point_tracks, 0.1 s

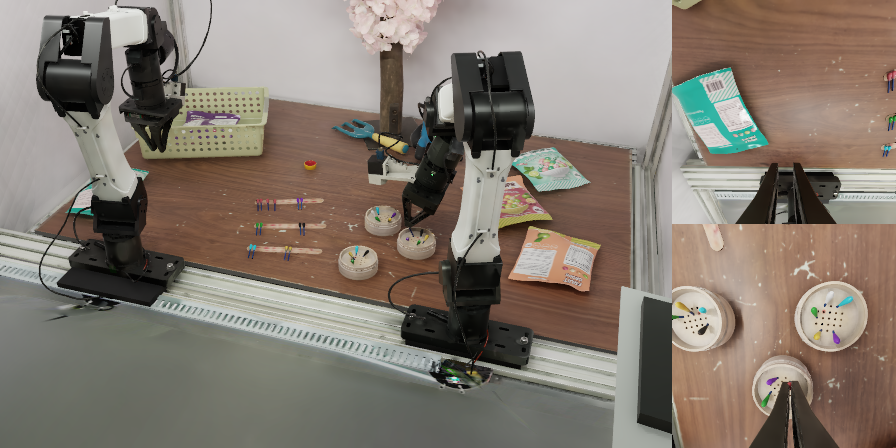R 137 -8 1393, -31 73 61, 37 -50 78, 5. L -345 -154 1462, 2 81 59, 95 17 -26, 15. Camera 828, 0 -83 -56
0: (436.0, 169.6, 1.319)
1: (408.5, 223.3, 1.383)
2: (412.4, 216.5, 1.402)
10: (147.4, 88.0, 1.391)
11: (165.5, 145.9, 1.458)
12: (149.6, 143.3, 1.467)

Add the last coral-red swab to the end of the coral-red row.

0: (435.7, 168.0, 1.314)
1: (407.3, 221.3, 1.378)
2: (410.9, 215.1, 1.396)
10: (147.5, 87.9, 1.391)
11: (165.9, 145.9, 1.458)
12: (149.4, 143.2, 1.467)
